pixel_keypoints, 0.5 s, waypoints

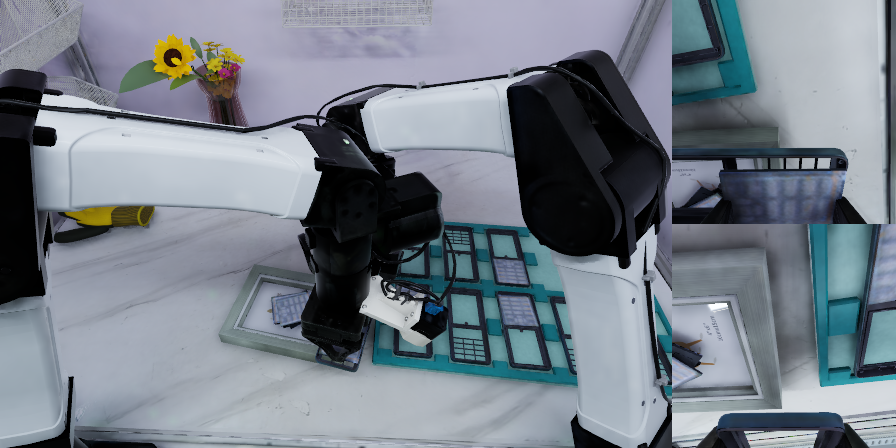R 32 96 596, -6 90 42, 96 18 -24, 53. L 10 138 531, 3 74 68, -30 65 -70, 51. Camera 558, -2 -73 -68

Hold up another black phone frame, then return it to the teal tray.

R530486500503595497543608503 L504575512497703511513637506
